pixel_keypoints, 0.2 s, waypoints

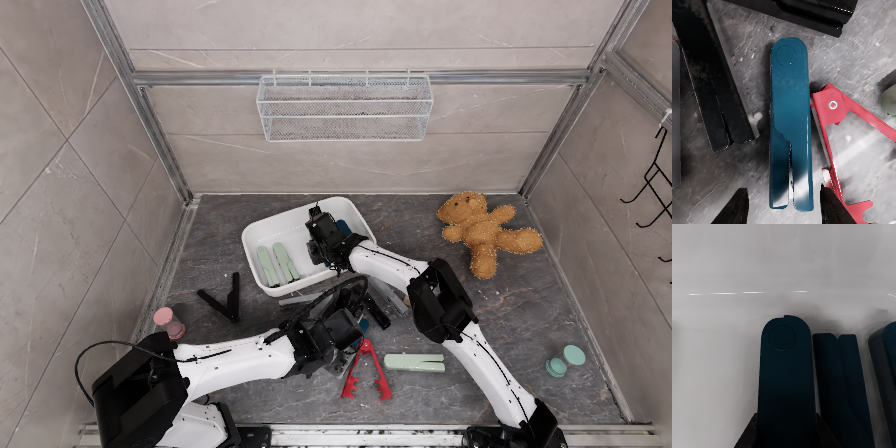R -43 62 1040, -24 -4 97, 92 -33 22, 30. L 5 290 813, 25 30 92, 81 46 -37, 42. Camera 879, -1 -64 -77

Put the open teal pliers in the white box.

R493541511477538509487531507 L489686495517695494493670498
